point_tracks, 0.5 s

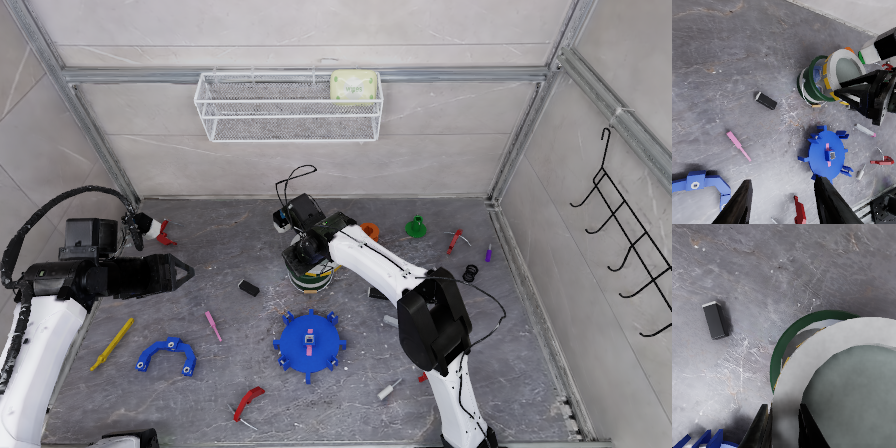R -88 87 918, -32 29 90, 75 -50 43, 19. L -311 100 752, 41 7 91, 90 -23 -38, 44. Camera 885, 0 -65 -76
0: (312.7, 248.6, 0.810)
1: (292.7, 264.7, 0.909)
2: (305.7, 255.8, 0.926)
10: (122.5, 278.2, 0.642)
11: (190.4, 272.0, 0.739)
12: (166.6, 277.7, 0.764)

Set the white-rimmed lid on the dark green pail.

0: (306.9, 248.0, 0.820)
1: (288.3, 262.9, 0.920)
2: (297.6, 256.2, 0.933)
10: (122.5, 278.2, 0.642)
11: (190.3, 272.0, 0.739)
12: (166.7, 277.6, 0.763)
